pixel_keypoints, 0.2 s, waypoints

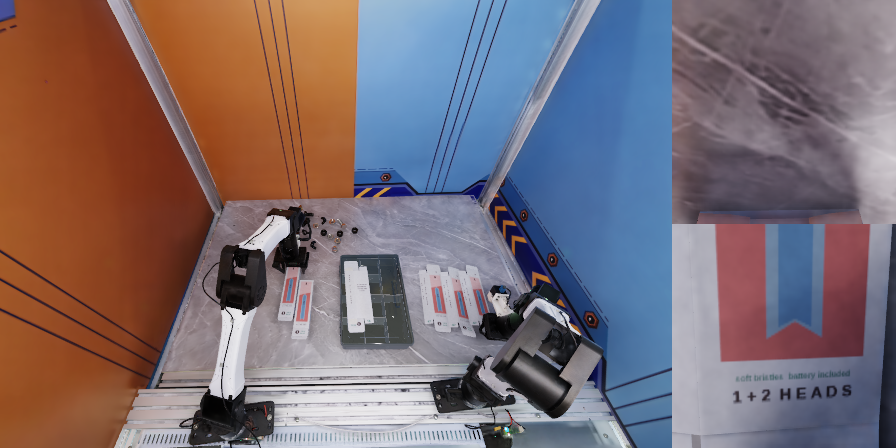R 458 319 819, -4 47 88, 99 12 -2, 45. L -149 164 972, 3 73 68, 100 1 -5, 66. Camera 847, -3 -67 -74

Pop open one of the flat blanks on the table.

R683649496649655497667660496 L453530505472563507445563507
